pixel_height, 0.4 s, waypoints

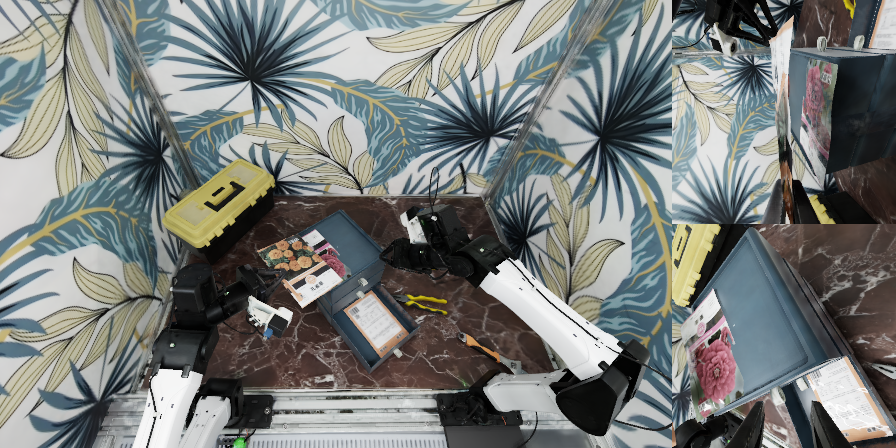R 138 628 403, -54 73 42, 83 54 13, 36. L -114 591 333, 72 26 64, -20 96 -17, 3. Camera 894, 1 78 63, 100 -1 0

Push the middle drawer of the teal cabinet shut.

R383250279514453494512 L281275303500500500497
